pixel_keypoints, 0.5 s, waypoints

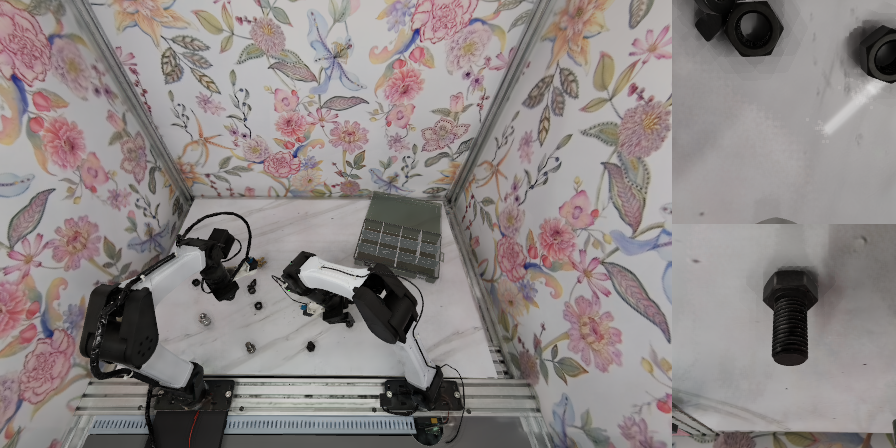R 43 256 834, 60 53 60, 3 -76 64, 55. L -332 220 881, 0 64 77, 67 57 -48, 23. Camera 899, 0 -64 -77

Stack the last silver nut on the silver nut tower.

R489607499516652493515611501 L346604459368634472358629455
